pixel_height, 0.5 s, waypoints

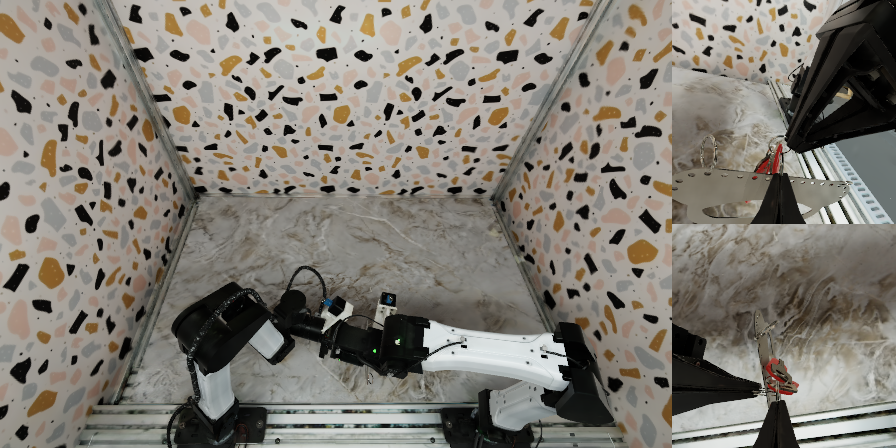R 100 727 256, 0 90 43, 98 8 -17, 2. L 72 753 273, 96 5 -26, -24 -29 -93, 1. Camera 875, 1 76 64, 100 -2 0

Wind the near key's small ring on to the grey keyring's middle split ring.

R375346149498499501498 L362332128501493499499
